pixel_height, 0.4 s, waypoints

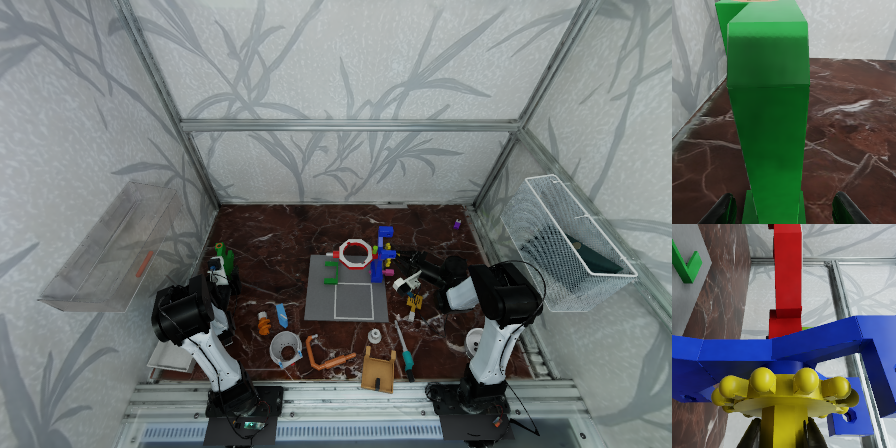R 193 755 497, -85 -2 53, 2 -100 -1, 24. L -373 831 486, -12 24 96, 99 0 12, 54. Camera 894, 0 77 64, 100 0 0

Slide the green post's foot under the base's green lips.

R395255139500500500476 L227269059499499499501
